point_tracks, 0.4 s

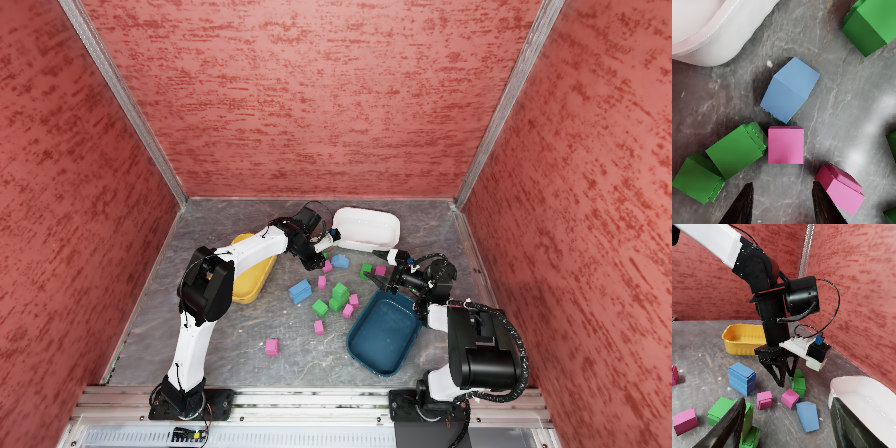R 101 110 815, -90 -33 27, 42 -79 44, 62. L -58 123 980, 35 43 83, 47 69 -55, 42. Camera 906, 0 -63 -78
0: (414.8, 280.1, 0.782)
1: (367.0, 276.7, 0.797)
2: (377.8, 251.3, 0.833)
10: (302.7, 247.6, 0.880)
11: (322.8, 267.8, 0.963)
12: (314.8, 253.8, 0.997)

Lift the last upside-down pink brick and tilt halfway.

0: (414.8, 280.1, 0.783)
1: (367.0, 276.5, 0.797)
2: (377.7, 251.4, 0.833)
10: (304.2, 254.5, 0.906)
11: (323.5, 273.9, 0.988)
12: (315.8, 260.2, 1.022)
